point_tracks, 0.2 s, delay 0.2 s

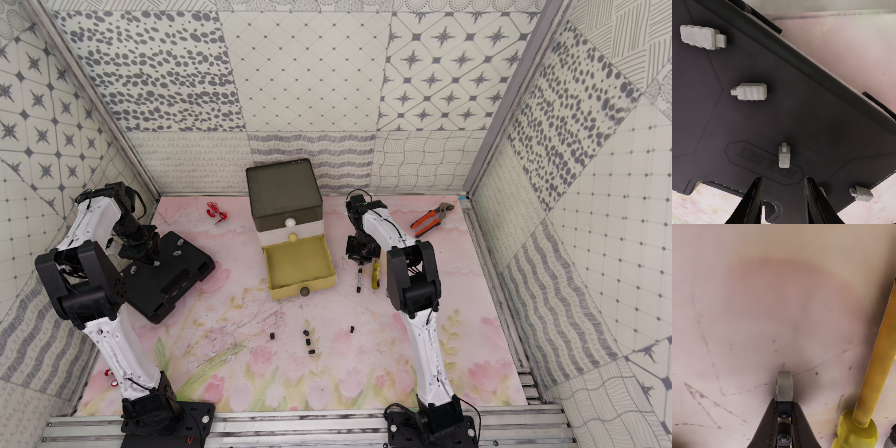R 81 119 1035, -1 61 79, 99 12 -8, 11. L -524 96 933, 0 61 79, 1 -79 61, 31. Camera 908, 1 -61 -79
0: (364.6, 240.2, 0.939)
1: (356.7, 261.1, 1.036)
2: (366.4, 262.4, 1.033)
10: (131.7, 232.6, 0.838)
11: (155.5, 250.0, 0.948)
12: (149.1, 265.4, 0.917)

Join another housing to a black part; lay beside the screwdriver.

0: (364.7, 240.0, 0.939)
1: (358.6, 261.4, 1.034)
2: (364.9, 262.3, 1.033)
10: (131.7, 232.5, 0.838)
11: (155.5, 249.9, 0.948)
12: (149.0, 265.3, 0.917)
